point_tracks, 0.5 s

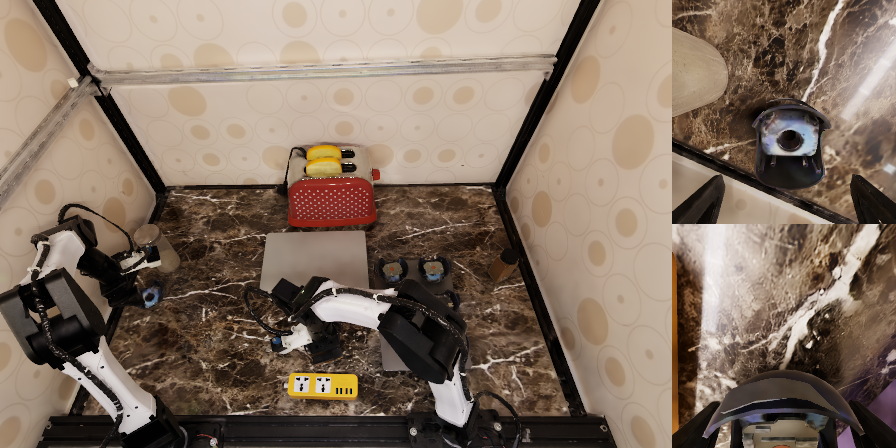R -32 291 886, 5 59 80, -29 -76 58, 90. L -525 166 934, 19 53 82, 49 67 -55, 92. Camera 903, -3 -61 -79
0: (318.9, 323.5, 0.789)
1: (329.1, 363.3, 0.854)
2: (317.4, 321.1, 0.918)
10: (101.4, 267.3, 0.835)
11: (139.1, 304.4, 0.903)
12: (131.4, 271.3, 0.965)

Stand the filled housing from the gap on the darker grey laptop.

0: (319.5, 323.7, 0.792)
1: (329.1, 364.1, 0.855)
2: (317.6, 322.0, 0.920)
10: (101.5, 267.3, 0.836)
11: (139.1, 304.4, 0.903)
12: (131.4, 271.3, 0.965)
